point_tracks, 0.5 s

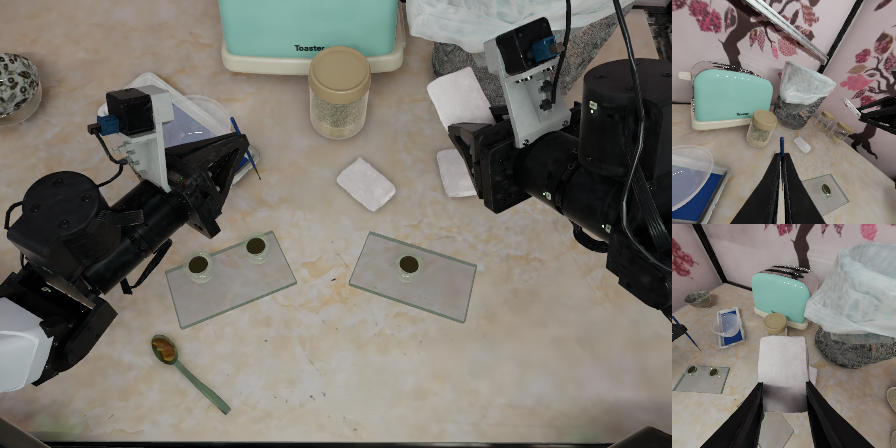R 138 -95 545, -41 -47 78, 88 -42 21, 43. L -106 -81 584, 65 -66 39, 73 38 -57, 2. Camera 695, 3 -43 -90
0: (569.8, 176.4, 0.451)
1: (451.2, 138.8, 0.538)
2: (505.5, 113.8, 0.551)
10: (143.6, 221.7, 0.537)
11: (240.5, 149.1, 0.577)
12: (227.1, 142.7, 0.590)

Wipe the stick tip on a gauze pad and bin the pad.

0: (745.5, 76.7, 0.394)
1: (599.9, 42.6, 0.488)
2: (652.4, 29.1, 0.496)
10: (143.0, 220.5, 0.532)
11: (240.9, 145.8, 0.568)
12: (229.1, 139.7, 0.580)
